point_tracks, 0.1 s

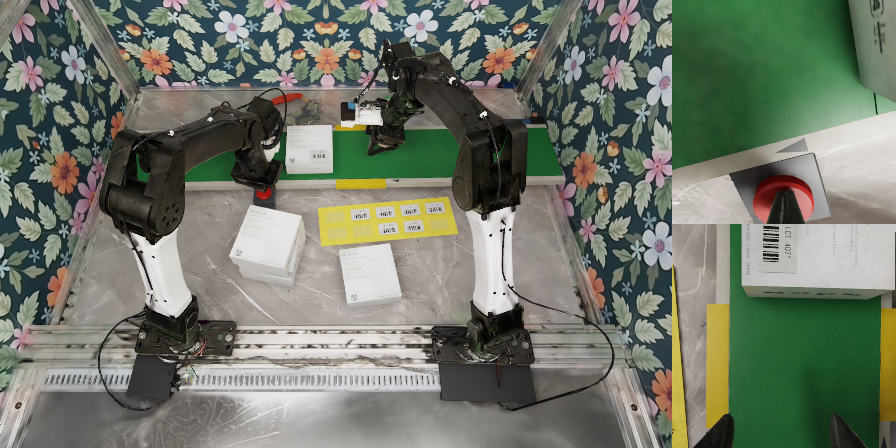R 84 -197 930, -41 37 83, -2 -92 40, 54. L -175 -89 953, 3 40 92, 96 24 -14, 0. Camera 838, -1 -48 -88
0: (399.1, 109.8, 0.830)
1: (372.5, 154.1, 0.915)
2: (370.8, 128.3, 0.945)
10: (252.8, 160.1, 0.843)
11: (267.9, 188.2, 0.951)
12: (260.2, 186.3, 0.954)

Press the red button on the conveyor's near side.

0: (395.1, 116.2, 0.814)
1: (367.9, 160.7, 0.898)
2: (366.5, 133.7, 0.928)
10: (251.5, 158.4, 0.833)
11: (266.6, 187.2, 0.941)
12: (258.8, 185.3, 0.944)
